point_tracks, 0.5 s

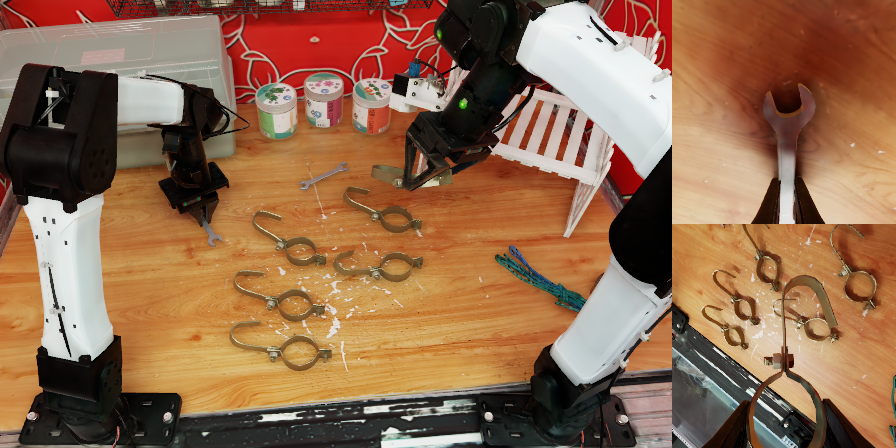R 118 -62 685, -38 63 67, 76 -19 62, 50. L -239 -10 924, -1 69 73, 84 -39 38, 10. Camera 708, 1 -65 -76
0: (475.4, 106.2, 0.605)
1: (406.6, 180.9, 0.663)
2: (441.2, 173.6, 0.707)
10: (189.8, 167.1, 0.836)
11: (210.6, 215.0, 0.929)
12: (194.7, 221.6, 0.918)

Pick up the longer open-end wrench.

0: (475.4, 106.1, 0.605)
1: (417.4, 178.6, 0.676)
2: (431.4, 175.7, 0.694)
10: (185.1, 161.3, 0.824)
11: (201.2, 207.8, 0.921)
12: (198.7, 216.1, 0.908)
